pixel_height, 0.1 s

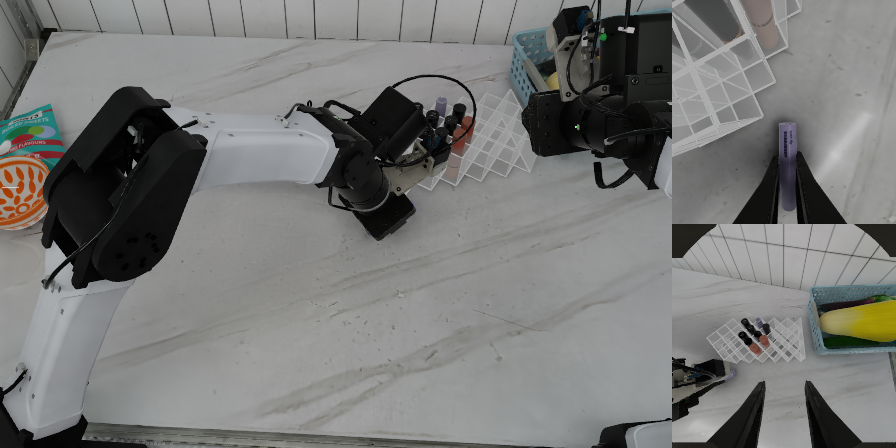R 247 537 531, -14 66 74, 98 0 18, 44. L 70 711 508, 31 91 28, 54 7 -84, 16. Camera 728, -1 82 57, 100 1 0

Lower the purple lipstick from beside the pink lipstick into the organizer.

R543119191501499499501 L388211046498497497492
